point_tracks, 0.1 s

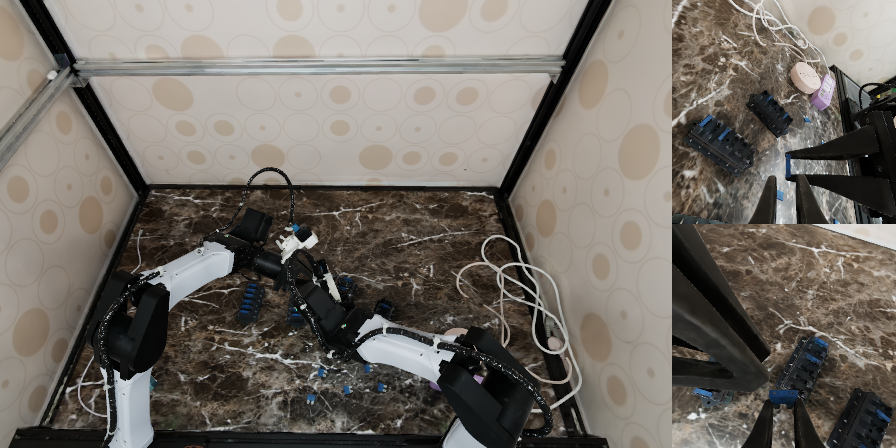R -15 171 899, -7 -17 98, 97 -26 3, 16. L -48 133 897, 89 39 24, 12 30 -95, 13. Camera 929, -1 -62 -79
0: (332.8, 320.4, 0.781)
1: (321.8, 300.8, 0.899)
2: (337.0, 296.7, 0.899)
10: (266.0, 263.2, 0.869)
11: (315.5, 285.6, 0.882)
12: (314.5, 279.1, 0.913)

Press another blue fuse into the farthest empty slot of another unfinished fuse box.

0: (332.6, 320.4, 0.782)
1: (323.0, 300.8, 0.899)
2: (335.3, 297.4, 0.900)
10: (266.4, 264.2, 0.871)
11: (315.7, 286.8, 0.884)
12: (314.7, 280.4, 0.916)
